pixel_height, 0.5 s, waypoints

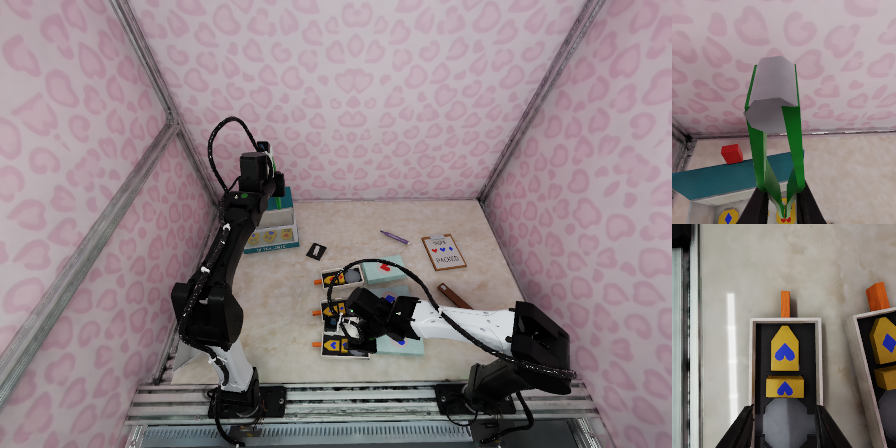R 31 816 252, -49 87 2, 4 0 100, 41. L -195 565 649, 1 46 89, 100 1 -2, 19. Camera 893, 0 77 64, 100 0 0

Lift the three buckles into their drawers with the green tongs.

R348339077500500500499 L272174340505500499489
